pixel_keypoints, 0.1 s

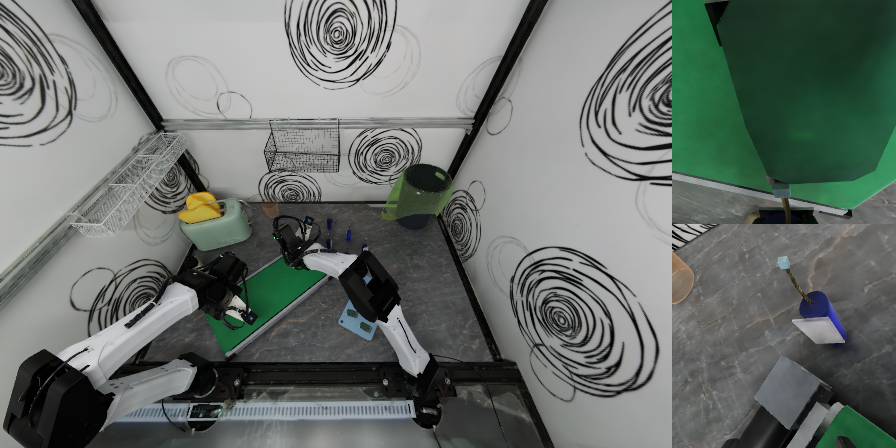R -153 66 873, -15 -17 97, 89 41 21, 45. L -354 256 711, -26 44 86, -49 71 -51, 19. Camera 801, 0 -64 -77

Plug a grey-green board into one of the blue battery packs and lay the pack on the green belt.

R456536515456514517472523504 L384612497387627499392618487
